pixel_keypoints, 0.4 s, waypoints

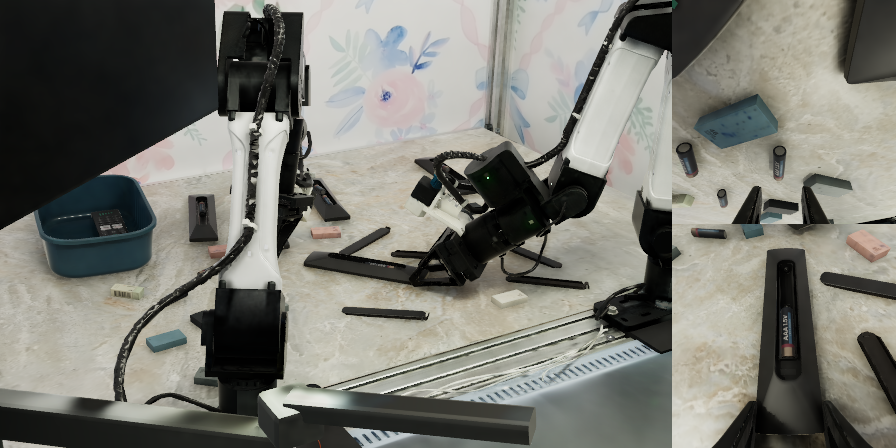R 124 67 1404, -75 45 49, 34 -37 86, 43. L -101 40 1387, -15 98 14, 90 19 -38, 23. Camera 639, 1 -92 -40

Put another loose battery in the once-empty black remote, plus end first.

R656515500582583503592559497 L440443507442574508413562510
